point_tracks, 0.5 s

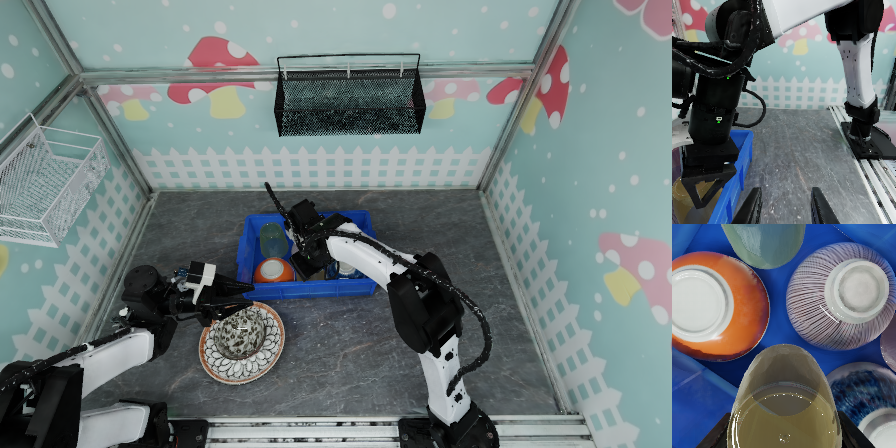R -67 108 922, -22 37 90, 78 -49 39, 63. L -183 146 727, 100 -6 4, 8 78 -63, 28. Camera 884, 0 -64 -77
0: (318.4, 251.7, 0.813)
1: (297.2, 274.3, 0.906)
2: (323.0, 257.0, 0.938)
10: (187.2, 299.4, 0.721)
11: (245.8, 306.0, 0.712)
12: (247.7, 284.9, 0.742)

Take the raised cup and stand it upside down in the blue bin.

0: (319.3, 254.3, 0.816)
1: (303.1, 270.5, 0.917)
2: (316.1, 261.8, 0.934)
10: (187.3, 299.3, 0.721)
11: (245.8, 305.8, 0.712)
12: (247.7, 284.9, 0.742)
